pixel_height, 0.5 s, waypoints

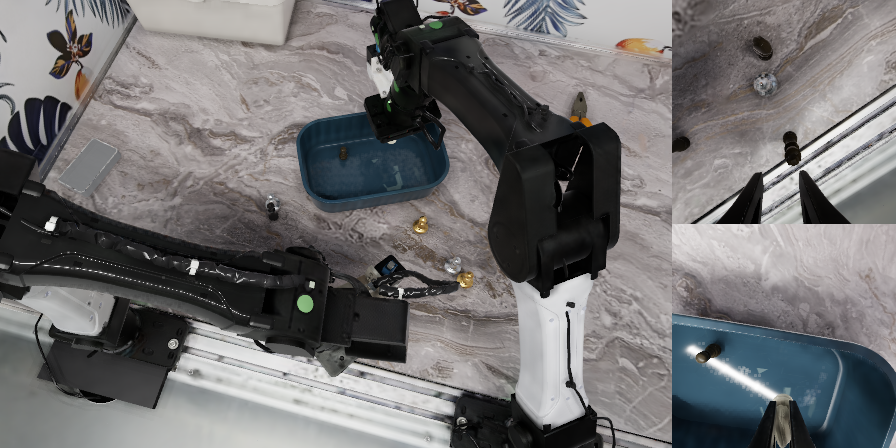R 90 645 450, -7 98 21, 94 0 34, 10. L 0 636 123, 17 97 15, 64 1 -77, 28. Camera 722, -1 92 40, 100 1 0

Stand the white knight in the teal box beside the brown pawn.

R390135064499499500490 L341332082500503499501
